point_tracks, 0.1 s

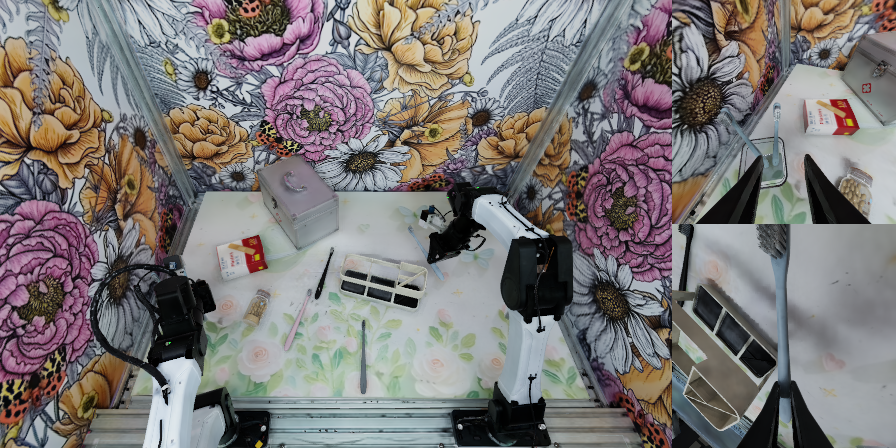R 270 98 945, -34 64 69, 86 -10 51, 12. L -348 149 806, -35 -29 89, 92 -26 28, 42. Camera 883, 0 -65 -76
0: (458.3, 232.6, 0.862)
1: (428.7, 260.2, 0.937)
2: (437.0, 258.4, 0.953)
10: (187.8, 313.5, 0.700)
11: (203.1, 282.8, 0.815)
12: (175.7, 291.1, 0.798)

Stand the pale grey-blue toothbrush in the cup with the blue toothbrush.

0: (468.2, 228.4, 0.821)
1: (433.9, 255.2, 0.896)
2: (438.4, 253.9, 0.908)
10: (187.5, 312.6, 0.686)
11: (211.0, 281.8, 0.802)
12: (183.1, 288.9, 0.793)
